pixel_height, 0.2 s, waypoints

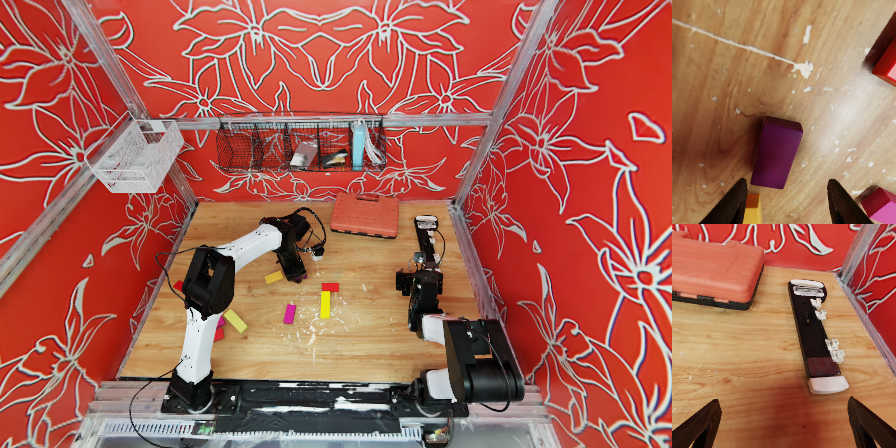R 249 813 470, 18 44 88, 98 -15 -12, 93. L -160 857 494, 6 100 -1, 43 -4 -90, 56. Camera 899, -2 77 64, 100 2 0

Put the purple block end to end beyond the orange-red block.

R418272086500500500501 L294269055507529492495
